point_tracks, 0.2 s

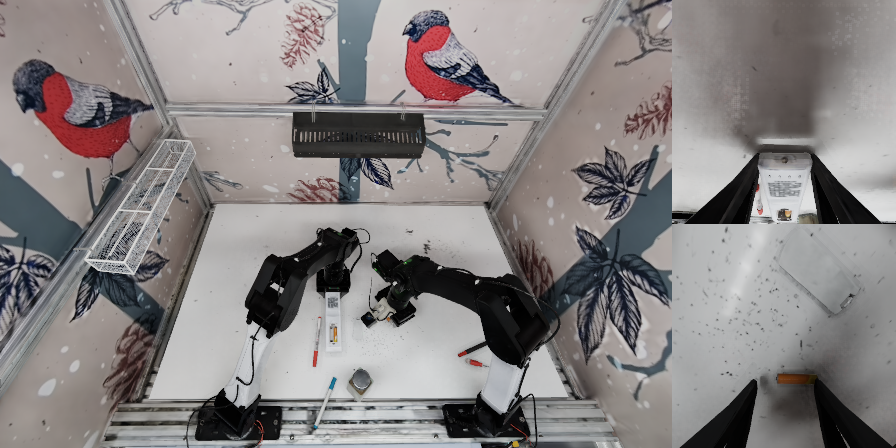R 163 277 897, -9 68 72, -54 -64 54, 56. L -11 224 948, -3 74 67, 100 0 4, 49. Camera 884, 2 -64 -76
0: (399.6, 295.4, 0.810)
1: (398.1, 326.1, 0.876)
2: (382.0, 305.6, 0.918)
10: (333.6, 270.4, 0.867)
11: (343.4, 294.1, 0.950)
12: (321.9, 294.2, 0.947)

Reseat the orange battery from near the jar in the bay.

0: (399.7, 294.9, 0.809)
1: (398.2, 325.9, 0.874)
2: (382.1, 305.5, 0.916)
10: (335.5, 270.8, 0.874)
11: (339.3, 293.2, 0.958)
12: (331.3, 293.2, 0.958)
